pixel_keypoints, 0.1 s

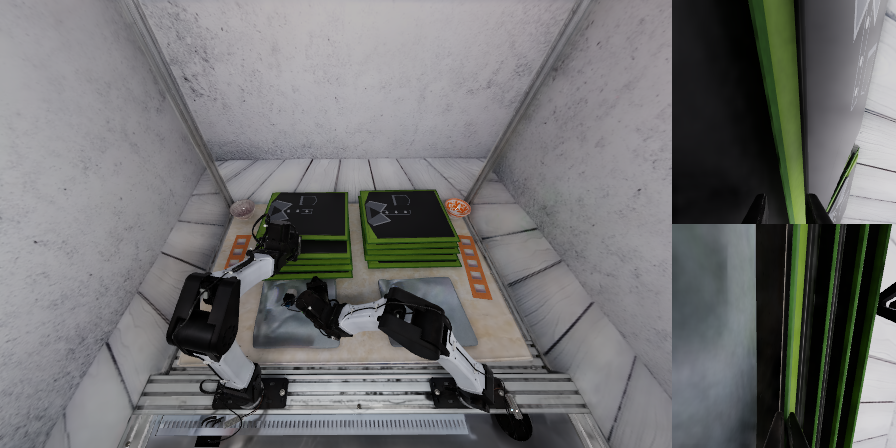R -76 205 833, -20 -45 87, -5 -88 -47, 4. L -149 64 867, 18 -15 97, 10 -98 -17, 21. Camera 801, -1 -66 -75

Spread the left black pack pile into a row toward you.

R484619499480585496479580502 L447545449466521446464540453
